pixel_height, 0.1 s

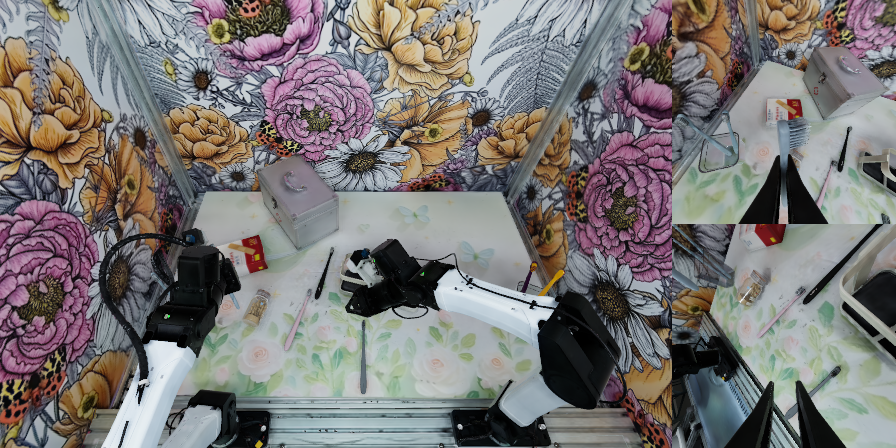R 40 749 376, -63 77 9, 70 51 50, 24. L -265 642 417, -17 57 80, 95 -13 29, 6. Camera 883, 0 76 65, 100 0 0

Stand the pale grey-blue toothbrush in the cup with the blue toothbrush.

R357310131494513487500 L201266251499485512494
